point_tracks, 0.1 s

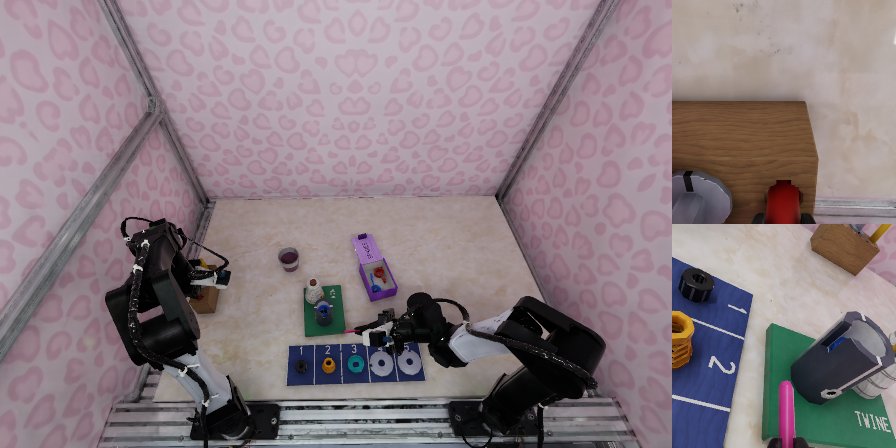R 63 278 811, -92 13 37, -7 -98 16, 6. L -389 190 863, 1 64 77, 5 76 -64, 17. Camera 884, -1 -64 -77
0: (406.5, 330.4, 0.767)
1: (360.7, 335.9, 0.809)
2: (359.8, 325.4, 0.814)
10: (178.5, 269.7, 0.771)
11: (194.0, 298.8, 0.851)
12: (197.3, 286.7, 0.875)

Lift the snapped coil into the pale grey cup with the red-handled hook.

0: (406.5, 330.5, 0.767)
1: (360.6, 334.7, 0.810)
2: (360.0, 326.6, 0.813)
10: (178.5, 269.8, 0.771)
11: (194.8, 296.0, 0.856)
12: (196.5, 289.4, 0.869)
